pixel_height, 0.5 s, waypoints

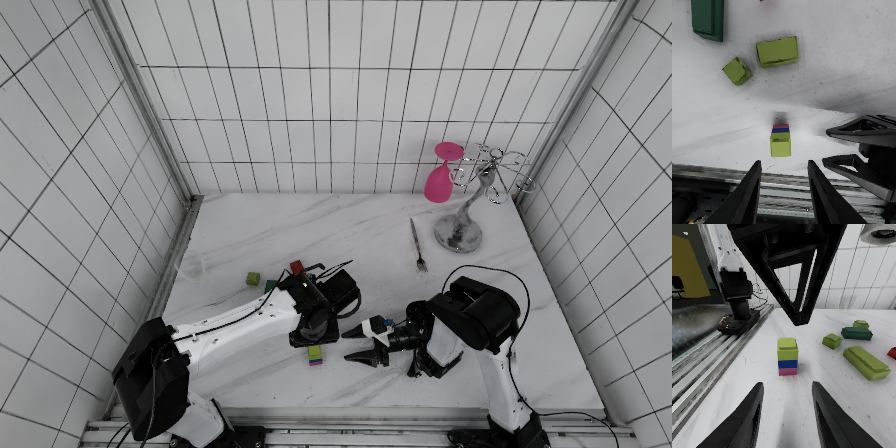R 28 834 319, -99 10 -11, -11 1 99, 50. L -49 775 322, -1 98 19, 99 -2 14, 45. Camera 893, 0 76 64, 100 0 0

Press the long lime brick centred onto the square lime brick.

R349346059500500500499 L308309117502572505506
